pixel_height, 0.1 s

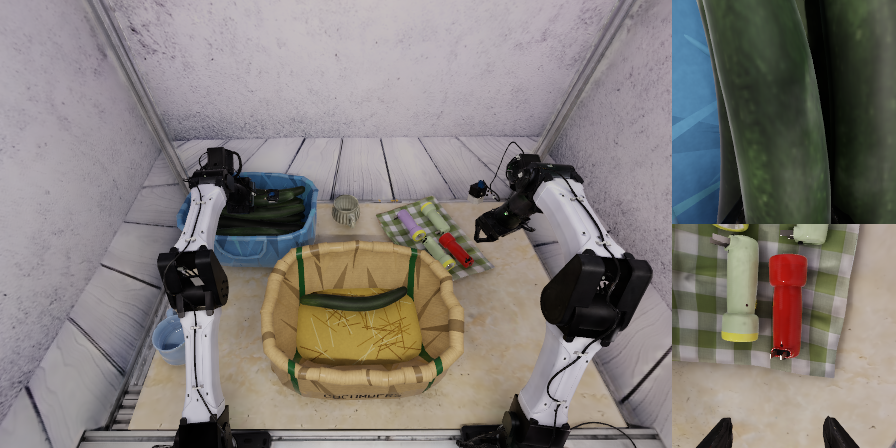R 394 627 517, -12 97 22, 89 1 45, 48. L -262 658 680, 18 79 58, -1 59 -80, 35. Camera 803, 0 75 66, 100 1 0

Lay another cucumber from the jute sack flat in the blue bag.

R486234175500500500499 L255198144504505495493
